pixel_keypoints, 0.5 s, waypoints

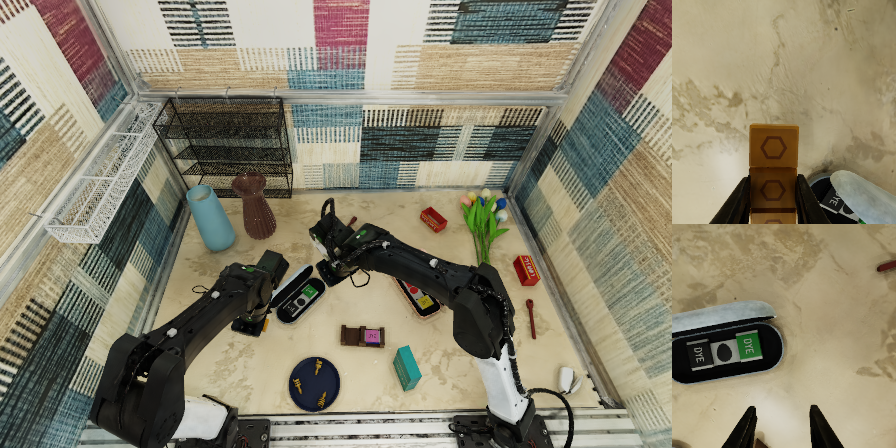R -11 128 880, -25 35 90, 80 -45 40, 38. L -210 238 826, -27 50 82, 19 -81 56, 31. Camera 875, -1 -63 -77

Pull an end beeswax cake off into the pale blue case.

R508556500488581502503566498 L417611449429606464426618493
